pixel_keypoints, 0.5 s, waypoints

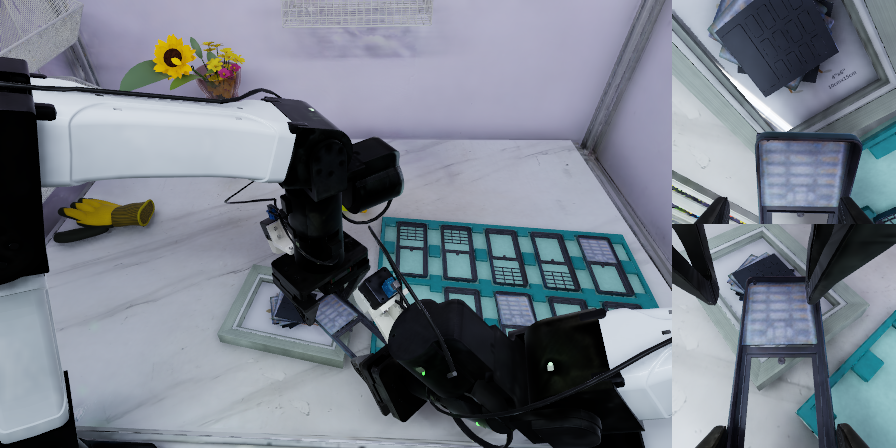R 52 158 527, -48 5 88, 77 -45 45, 54. L -15 106 561, 5 76 65, 76 -45 47, 56. Camera 558, -2 -73 -68

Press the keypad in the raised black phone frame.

R609726500523710506558668494 L472533488503608491455658486
